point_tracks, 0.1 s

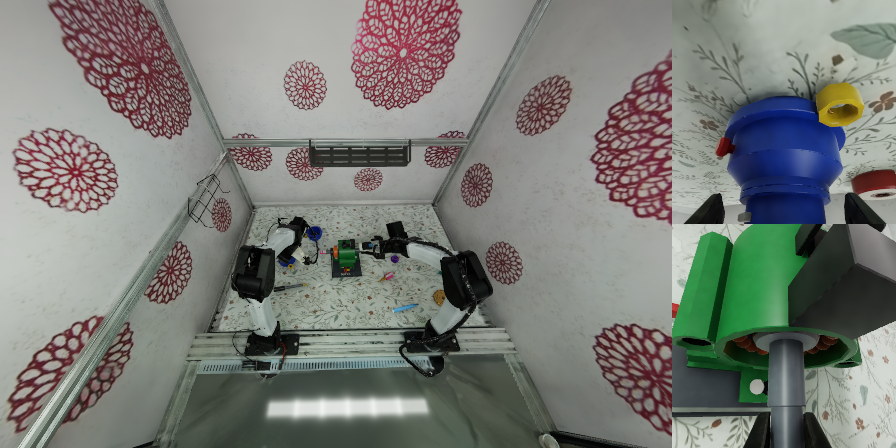R 129 121 910, -78 21 60, -5 -96 27, 18. L -240 144 944, -39 44 81, -44 68 -58, 70. Camera 878, 0 -65 -76
0: (387.9, 246.4, 0.838)
1: (364.1, 254.1, 0.904)
2: (363.4, 246.0, 0.915)
10: (291.2, 245.1, 0.847)
11: (280.5, 261.3, 0.918)
12: (291.5, 246.9, 0.970)

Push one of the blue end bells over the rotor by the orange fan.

0: (388.0, 246.4, 0.838)
1: (364.0, 252.2, 0.907)
2: (363.6, 247.9, 0.912)
10: (291.1, 245.3, 0.851)
11: (280.5, 261.8, 0.921)
12: (291.4, 247.3, 0.974)
